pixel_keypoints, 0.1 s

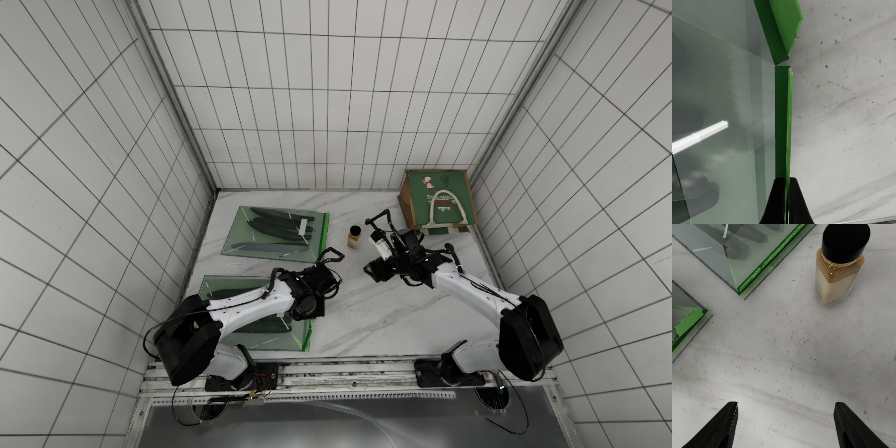R 125 135 902, -52 13 84, 77 -36 53, 67. L -77 276 862, 8 49 87, 100 -6 -6, 2. Camera 909, 3 -61 -79

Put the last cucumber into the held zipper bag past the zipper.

R574552515544570528568558514 L471620519475632520471632518
